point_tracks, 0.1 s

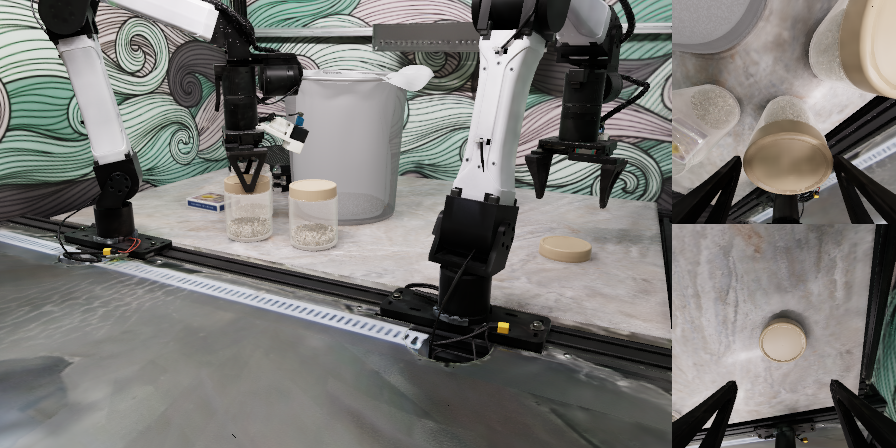R 379 -46 899, 0 96 28, 74 18 -64, 93. L -159 -82 990, 2 95 31, 25 29 -92, 92. Camera 324, 0 -96 -30
0: (579.9, 119.8, 0.866)
1: (536.8, 190.1, 0.936)
2: (608.3, 200.8, 0.863)
10: (241.3, 109.4, 0.953)
11: (249.6, 185.3, 0.938)
12: (243.5, 171.5, 1.042)

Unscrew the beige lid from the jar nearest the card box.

0: (579.9, 119.8, 0.866)
1: (536.8, 190.1, 0.936)
2: (608.4, 200.7, 0.863)
10: (241.4, 109.4, 0.953)
11: (249.8, 185.3, 0.938)
12: (243.6, 171.4, 1.043)
